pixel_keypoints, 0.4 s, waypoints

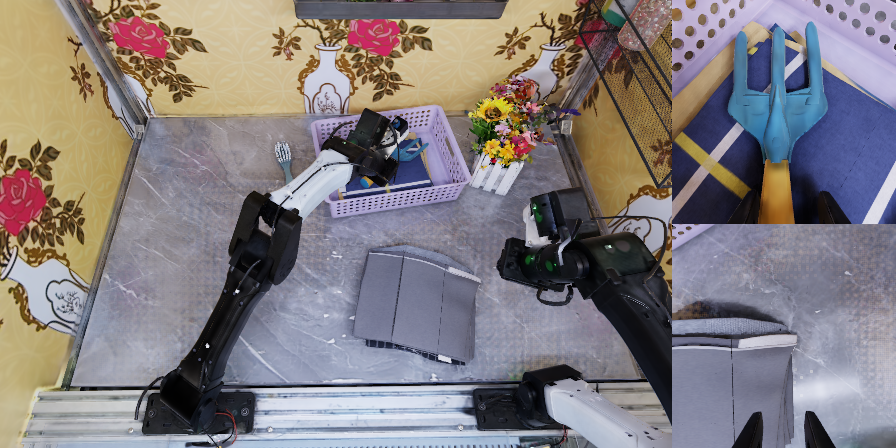R 312 77 737, -7 15 99, 96 27 3, 27. L 122 -137 996, 46 -2 89, 72 59 -36, 38. Camera 839, -1 -51 -86

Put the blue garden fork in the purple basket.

R711559500659558500686570500 L528380421563394423541371426
